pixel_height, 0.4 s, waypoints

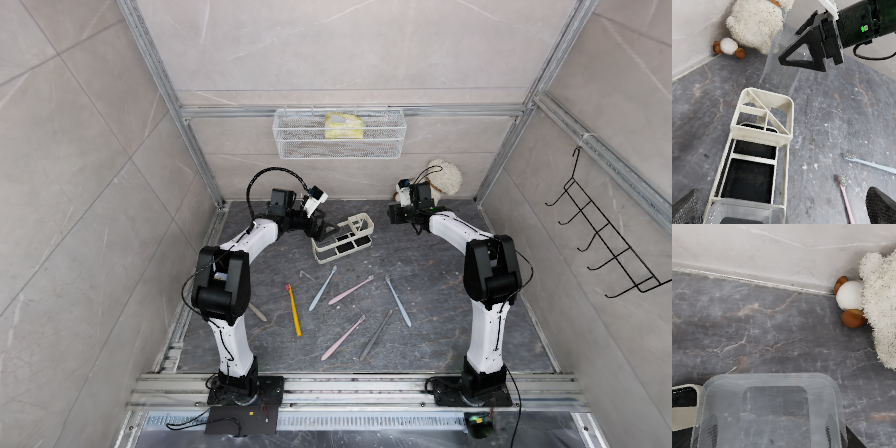R 224 744 693, -23 67 70, 97 8 25, 65. L -27 681 592, 85 42 32, 45 -25 -86, 94. Camera 877, 0 76 65, 100 1 0

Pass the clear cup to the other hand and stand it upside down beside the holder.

R397217104497500491459 L327225171511507522501
